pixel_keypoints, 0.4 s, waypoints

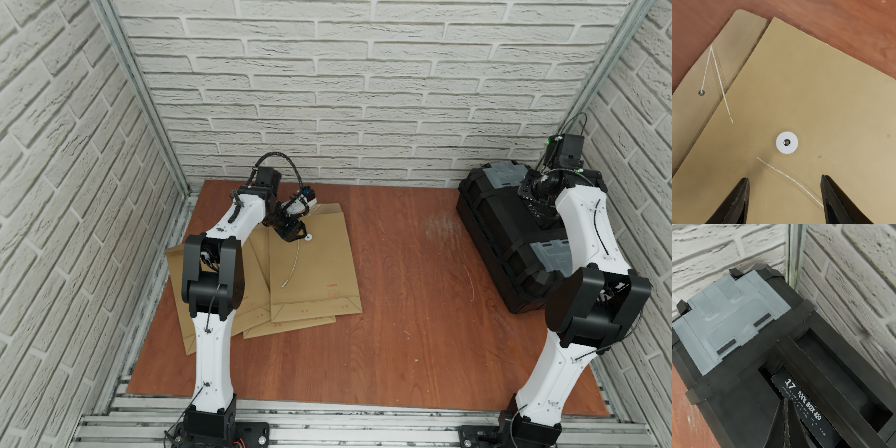R 508 -81 901, 32 0 95, 87 40 -29, 0. L -110 14 1032, 42 30 86, 61 61 -51, 52. Camera 889, 1 -63 -78

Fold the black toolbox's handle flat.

R726455518711462513719467512 L439488500468518502456497498
